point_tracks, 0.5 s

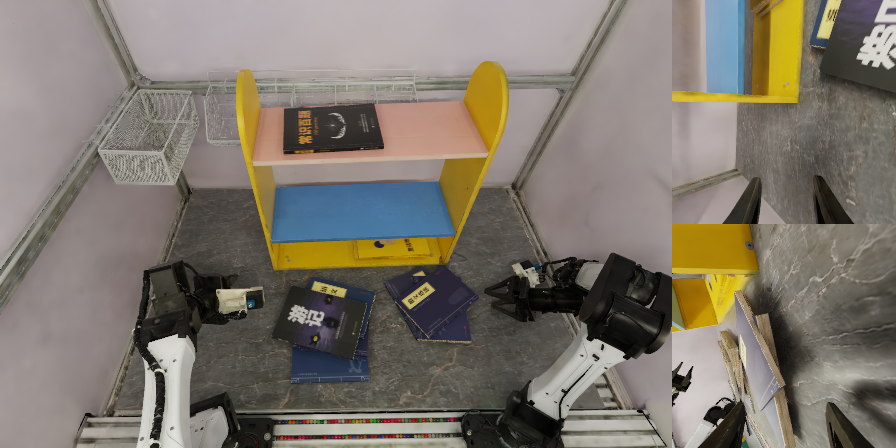R 409 193 910, -77 10 63, 51 70 50, 58. L -229 141 791, 31 -16 94, 8 99 14, 36. Camera 872, 0 -64 -77
0: (546.5, 299.8, 0.834)
1: (489.2, 289.3, 0.891)
2: (497.7, 307.0, 0.930)
10: (198.5, 306.5, 0.679)
11: (236.1, 298.4, 0.795)
12: (233.1, 274.4, 0.787)

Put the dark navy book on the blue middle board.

0: (546.7, 300.0, 0.834)
1: (489.3, 288.9, 0.889)
2: (497.2, 307.3, 0.928)
10: (199.5, 308.3, 0.679)
11: (237.3, 301.0, 0.795)
12: (234.5, 276.6, 0.788)
